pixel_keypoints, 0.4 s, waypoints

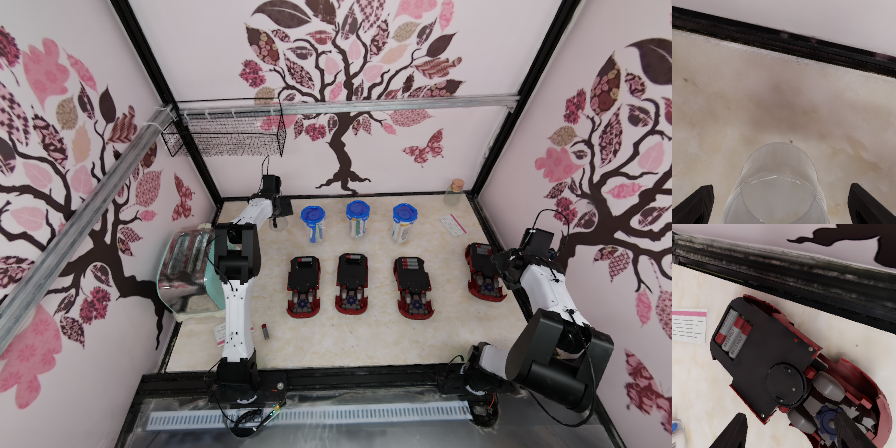R 513 137 827, 28 15 95, 37 90 -25, 54. L -242 -51 1085, -13 7 99, 97 -21 14, 87. Camera 860, -3 -65 -76

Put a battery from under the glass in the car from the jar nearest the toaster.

R681567500659548501674586499 L437473498455474499426483498
